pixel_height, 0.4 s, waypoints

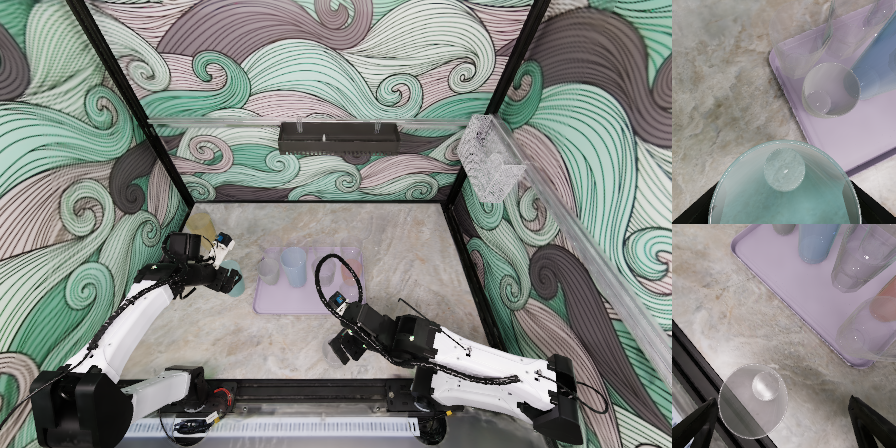R 24 718 256, -46 79 40, 68 3 73, 96. L -322 718 423, 23 82 52, 91 0 -41, 79. Camera 879, 0 76 65, 100 0 0

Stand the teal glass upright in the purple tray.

R346341146498497494501 L243280155500510500489
